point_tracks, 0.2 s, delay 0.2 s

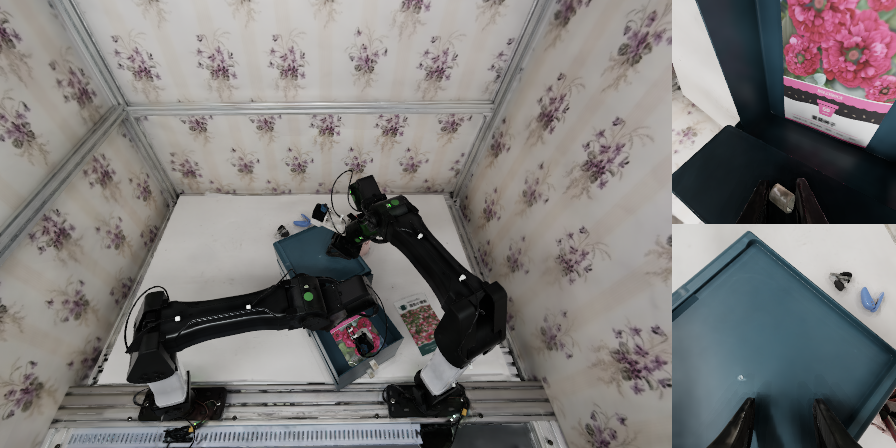R -8 57 781, -58 36 73, 32 -73 61, 40. L 22 189 727, 25 13 96, -77 63 11, 16. Camera 866, 0 -65 -76
0: (362.6, 230.2, 0.694)
1: (329.2, 254.9, 0.763)
2: (336.6, 237.2, 0.800)
10: (332.3, 308.6, 0.612)
11: (339.3, 305.9, 0.729)
12: (350.7, 297.0, 0.725)

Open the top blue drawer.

0: (362.9, 231.6, 0.697)
1: (330.6, 257.2, 0.766)
2: (338.1, 239.6, 0.804)
10: (349.4, 340.1, 0.573)
11: (354.5, 332.3, 0.689)
12: (365.2, 324.2, 0.686)
